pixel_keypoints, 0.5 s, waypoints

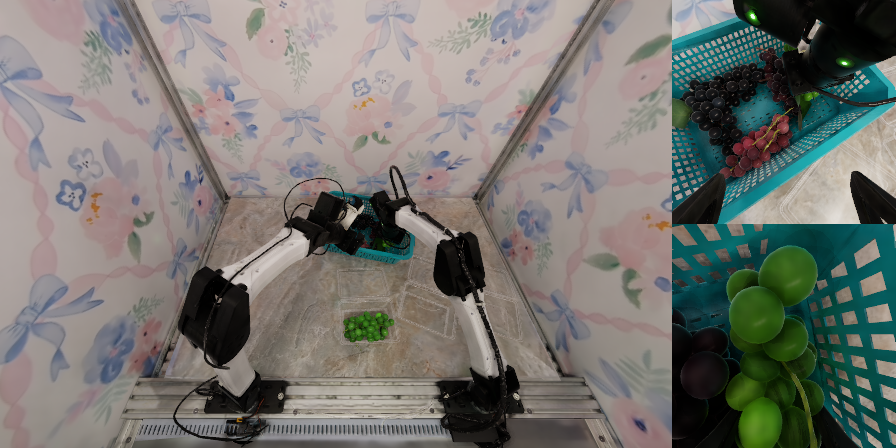R 214 54 945, 21 37 90, 88 34 -34, 44. L 48 31 764, 52 6 85, 72 51 -48, 87. Camera 797, 0 -63 -78

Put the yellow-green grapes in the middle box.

R554504500548517498561524502 L495513500529531496502501503
